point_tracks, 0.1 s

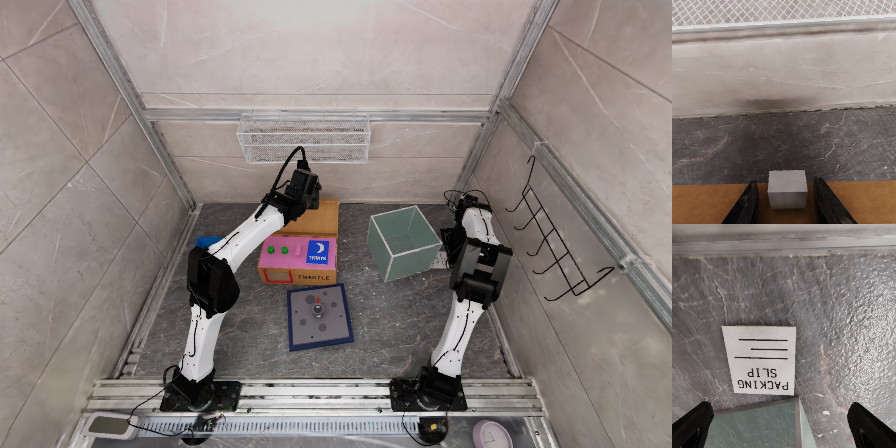R 407 110 994, 5 60 80, -2 80 -60, 94. L -102 -100 941, 3 -26 97, 100 3 -2, 37. Camera 905, 1 -65 -76
0: (460.0, 235.5, 0.898)
1: (446.3, 241.3, 1.028)
2: (453.6, 268.9, 0.960)
10: (300.5, 201.0, 0.825)
11: (314.2, 194.8, 0.941)
12: (297.4, 194.3, 0.942)

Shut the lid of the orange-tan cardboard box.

0: (456.1, 232.5, 0.924)
1: (444.2, 240.0, 1.053)
2: (451.5, 266.2, 0.980)
10: (300.0, 201.1, 0.822)
11: (313.9, 195.0, 0.937)
12: (297.2, 194.4, 0.938)
